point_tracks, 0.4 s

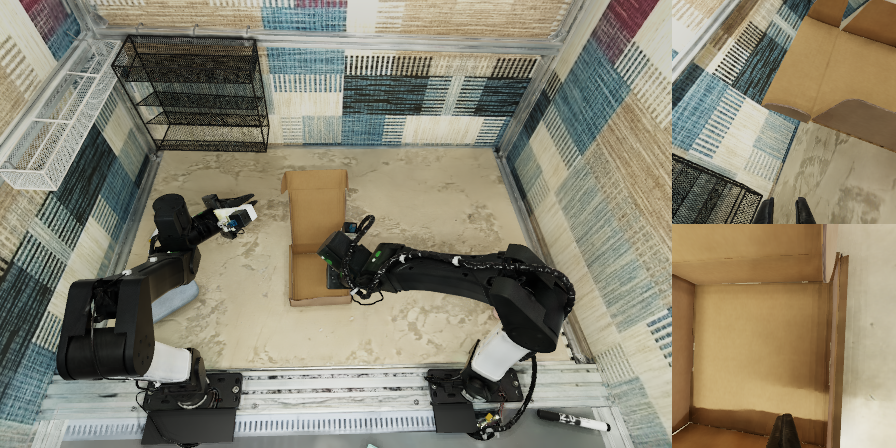R 11 120 890, -25 12 96, 97 6 24, 0. L -198 -55 851, 71 -50 50, 35 86 36, 13. Camera 882, 3 -57 -82
0: (355.4, 274.4, 0.775)
1: (336.4, 273.7, 0.888)
2: (344.4, 273.9, 0.893)
10: (203.6, 226.2, 0.791)
11: (253.1, 206.3, 0.857)
12: (246.9, 193.7, 0.845)

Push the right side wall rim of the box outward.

0: (385.9, 266.9, 0.793)
1: (337.0, 267.3, 0.852)
2: (341.7, 270.0, 0.867)
10: (207.3, 222.9, 0.808)
11: (256.6, 212.3, 0.882)
12: (252.3, 206.1, 0.888)
